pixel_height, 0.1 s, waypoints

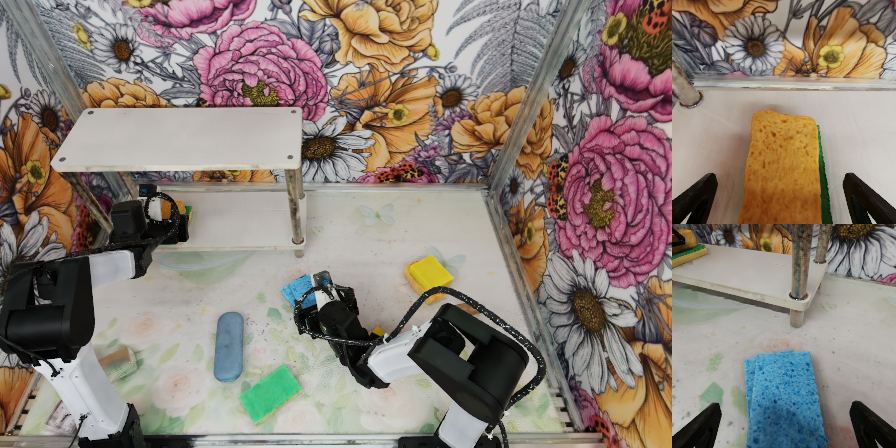R -32 794 447, -39 37 84, 91 1 41, 94. L -421 767 654, -2 47 88, 100 0 2, 93. Camera 880, 1 77 64, 100 -1 0

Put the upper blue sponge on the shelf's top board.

R315300064500497499500 L167219113499500500501
